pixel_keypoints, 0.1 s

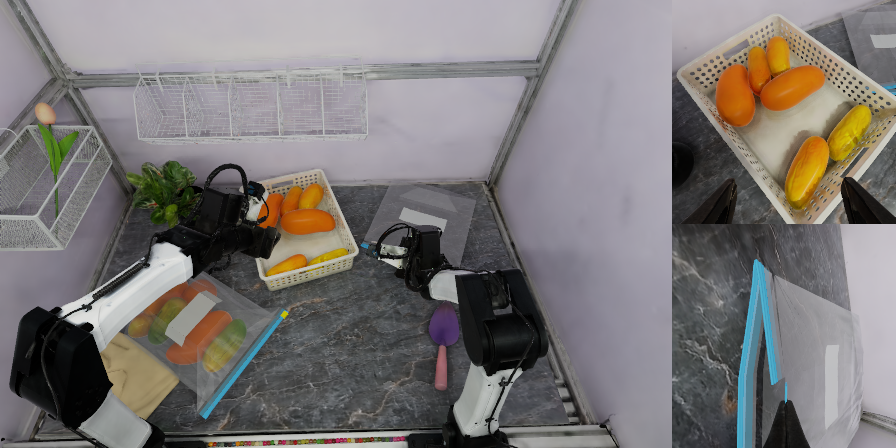R 174 71 1009, -16 -20 97, 26 -95 -15, 1. L -170 19 872, 31 -8 95, 91 31 -27, 72. Camera 875, -1 -63 -77

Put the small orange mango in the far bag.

R586546456567531460568524462 L397521500443521501410504499
